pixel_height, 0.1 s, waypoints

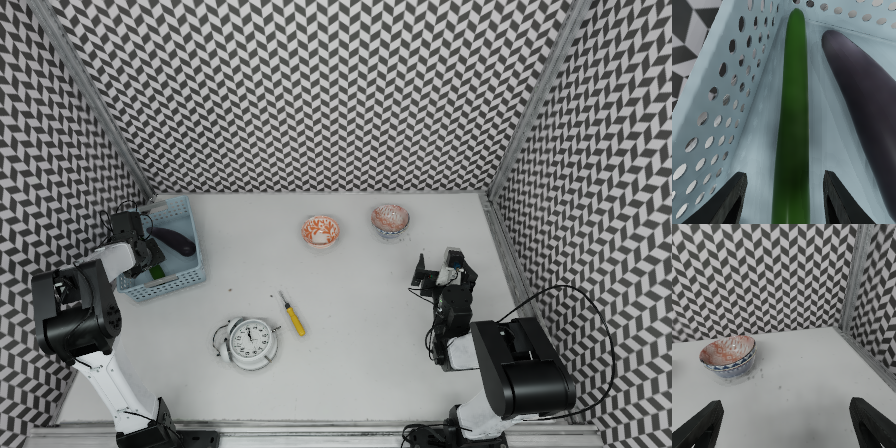R 258 753 492, 13 11 99, 99 2 -14, 95. L -537 844 557, -35 82 44, 78 0 62, 53. Camera 895, 0 78 63, 100 1 0

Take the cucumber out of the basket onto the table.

R442261142 L149256031500502500499
